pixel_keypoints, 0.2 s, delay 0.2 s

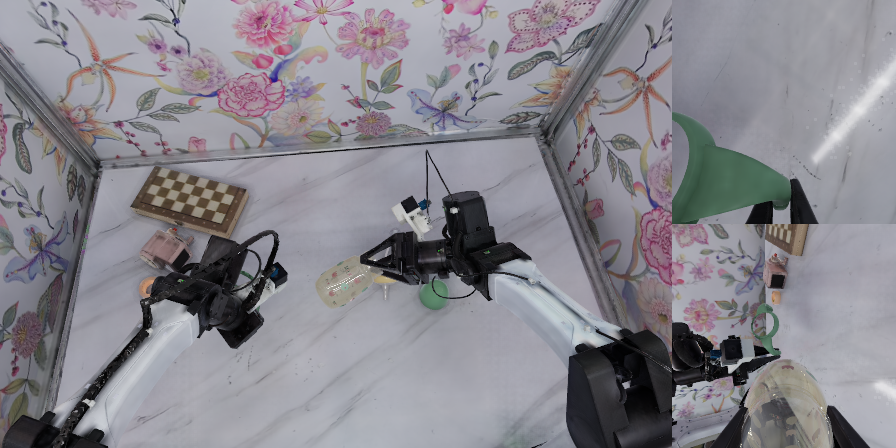R 66 70 793, -91 13 39, 41 38 83, 49. L -162 179 826, 19 33 92, 65 67 -37, 10. Camera 902, -2 -47 -88

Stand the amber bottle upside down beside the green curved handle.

R628547489555539465559563462 L426613559441646550433633546
